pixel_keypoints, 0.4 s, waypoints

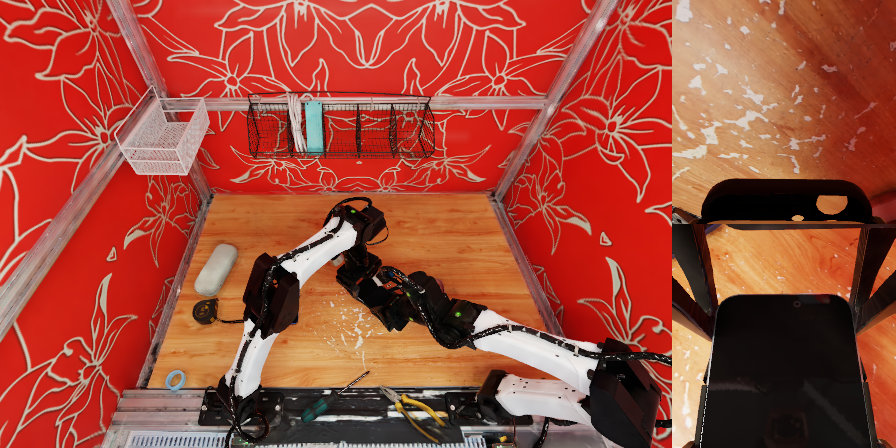R 126 208 821, -53 5 85, 69 -55 46, 75. L 74 171 854, 19 75 63, 68 -57 47, 71. Camera 879, 0 -64 -77

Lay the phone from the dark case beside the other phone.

R580628498540626510553605487 L517552493535577492517608505
